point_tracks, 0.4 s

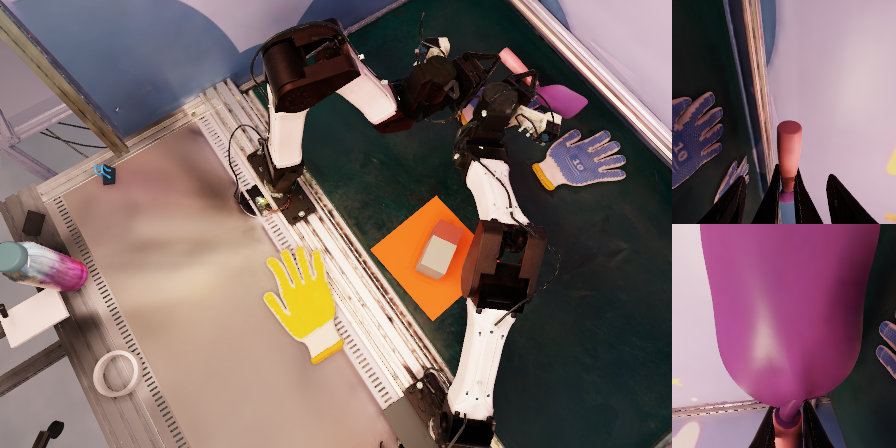R 398 -298 866, 68 -67 30, -10 32 94, 20. L 309 -316 865, 83 -48 27, 12 -32 -94, 61. Camera 898, 0 -29 -96
0: (496.3, 113.6, 0.831)
1: (534.6, 72.8, 0.848)
2: (524.3, 85.2, 0.885)
10: (442.0, 93.4, 0.832)
11: (496.2, 56.6, 0.826)
12: (478.0, 82.7, 0.903)

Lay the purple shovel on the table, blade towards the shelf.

0: (495.8, 114.3, 0.832)
1: (531.0, 76.6, 0.859)
2: (525.9, 82.9, 0.878)
10: (444.6, 91.6, 0.833)
11: (498.7, 55.3, 0.828)
12: (480.5, 81.1, 0.903)
